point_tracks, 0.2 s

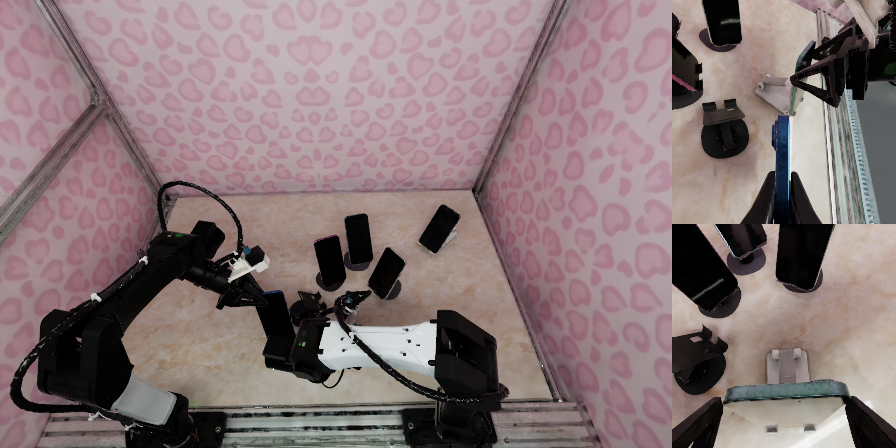R 20 249 767, 29 -2 96, 90 36 -27, 90. L -170 175 762, 81 49 33, 7 48 -88, 8. Camera 882, -2 -64 -77
0: (328.6, 350.9, 0.652)
1: (323.7, 320.8, 0.782)
2: (366.4, 341.7, 0.752)
10: (214.2, 277.2, 0.722)
11: (261.7, 304.0, 0.750)
12: (263.2, 295.9, 0.774)

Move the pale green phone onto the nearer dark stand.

0: (330.7, 349.8, 0.656)
1: (324.3, 319.8, 0.785)
2: (367.6, 339.5, 0.758)
10: (214.2, 277.2, 0.722)
11: (261.9, 302.9, 0.753)
12: (263.0, 297.0, 0.770)
